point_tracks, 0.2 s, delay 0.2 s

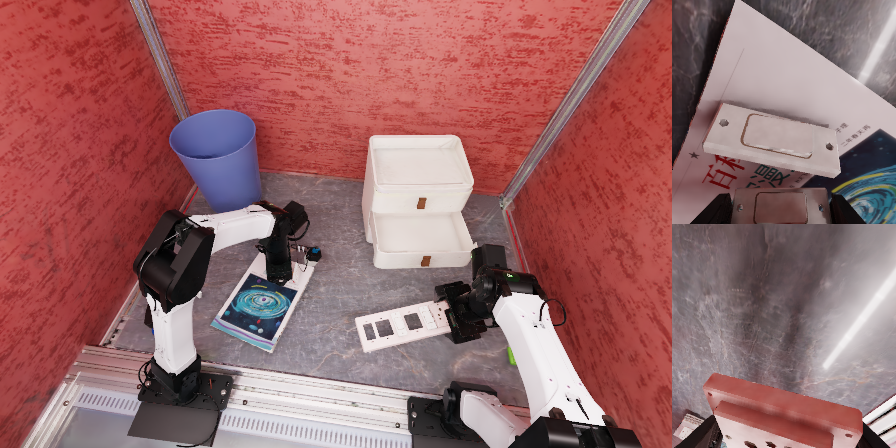R 253 218 721, -21 45 87, 22 89 -41, 70. L -159 141 880, -6 64 77, 18 76 -62, 56. Camera 821, 2 -62 -78
0: (474.4, 305.6, 0.617)
1: (436.9, 298.0, 0.740)
2: (450.8, 336.8, 0.703)
10: (277.0, 249.2, 0.788)
11: (281.6, 285.0, 0.857)
12: (279.6, 262.1, 0.904)

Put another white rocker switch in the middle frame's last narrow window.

0: (474.4, 305.7, 0.617)
1: (438.1, 301.4, 0.736)
2: (449.4, 333.1, 0.706)
10: (274.7, 251.9, 0.718)
11: (288.4, 276.1, 0.813)
12: (286.3, 264.1, 0.831)
